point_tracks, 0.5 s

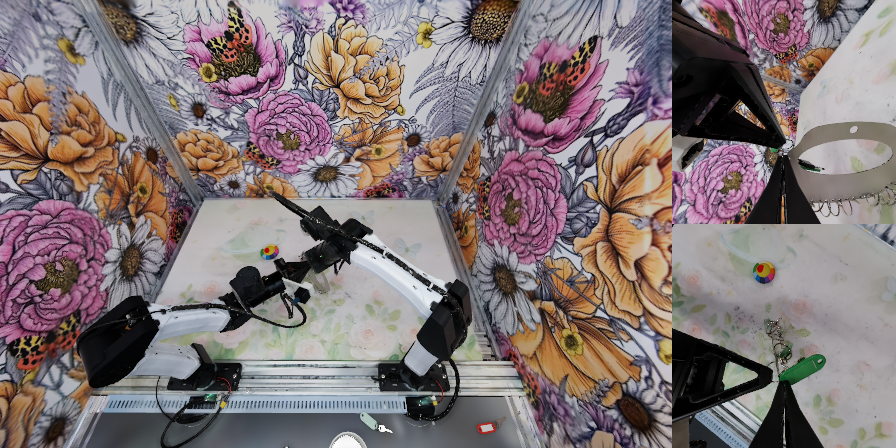R -51 106 764, -30 32 90, 80 -43 42, 2. L -82 120 773, 81 -43 40, 19 83 52, 2. Camera 875, 0 -65 -76
0: (330.3, 250.9, 0.656)
1: (315.9, 261.7, 0.760)
2: (321.9, 258.2, 0.769)
10: (272.2, 285.1, 0.725)
11: (309.5, 266.8, 0.779)
12: (307.8, 261.4, 0.767)

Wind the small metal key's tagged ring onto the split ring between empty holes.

0: (329.7, 251.3, 0.662)
1: (316.1, 261.9, 0.767)
2: (321.7, 258.5, 0.775)
10: (272.1, 284.8, 0.725)
11: (309.7, 266.8, 0.777)
12: (308.2, 261.8, 0.767)
